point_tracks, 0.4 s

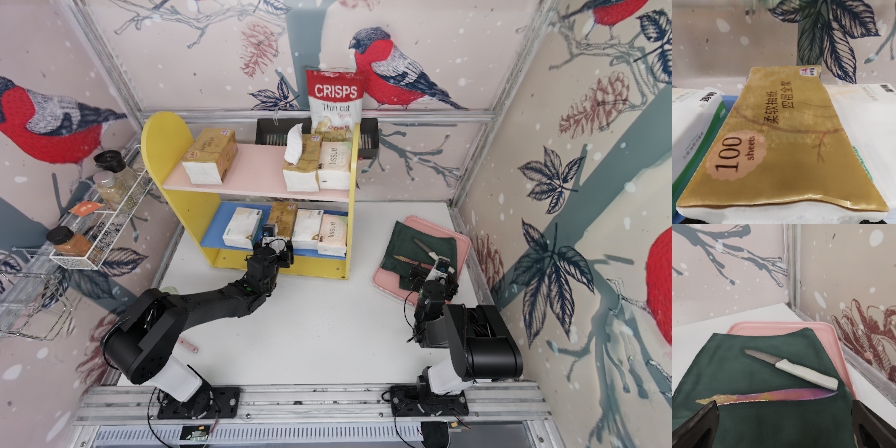R 316 148 897, 39 -56 73, 91 34 -22, 94. L -183 52 888, 5 -60 80, 100 6 -2, 70. Camera 899, 0 -64 -77
0: (428.9, 298.2, 0.810)
1: (417.1, 263.5, 0.910)
2: (452.1, 276.9, 0.885)
10: (269.3, 267.5, 0.792)
11: (292.5, 241.2, 0.887)
12: (264.5, 239.5, 0.889)

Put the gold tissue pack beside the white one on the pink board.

10: (258.3, 289.1, 0.716)
11: (279.4, 260.4, 0.819)
12: (257.1, 258.4, 0.816)
